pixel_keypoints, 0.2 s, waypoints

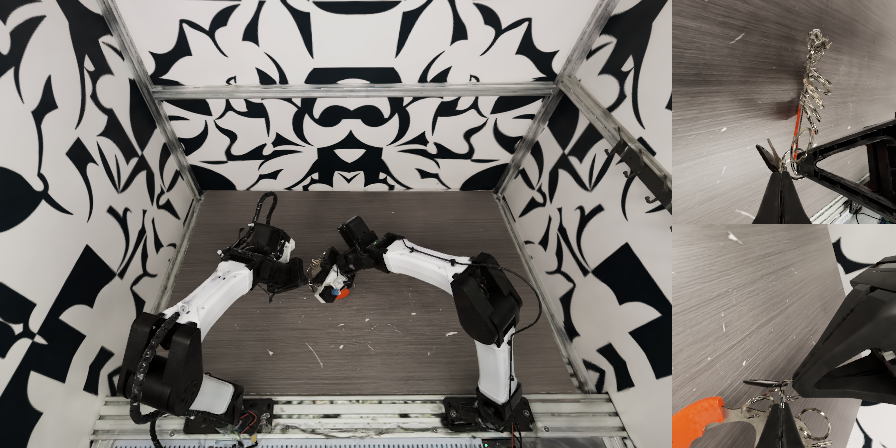R -51 149 878, -76 45 47, -61 -74 -28, 2. L -87 152 869, 52 31 80, 84 -35 -42, 2. Camera 899, 1 -63 -78

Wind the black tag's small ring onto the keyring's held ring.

R516555501482583499480578504 L438587499470585505466587502
